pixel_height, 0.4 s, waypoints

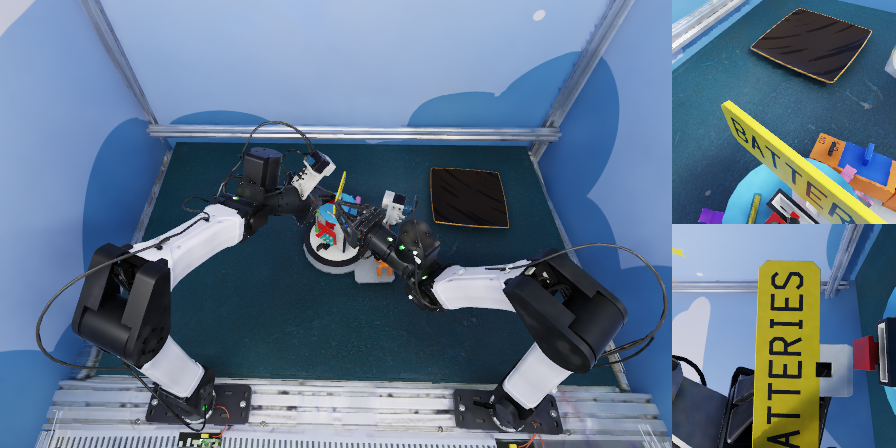R 9 623 464, -72 -3 69, -2 100 2, 29. L -18 640 514, 77 46 45, 50 2 -87, 0. Camera 847, 0 82 57, 100 0 0

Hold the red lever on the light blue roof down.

R344207228501503500477 L329196206
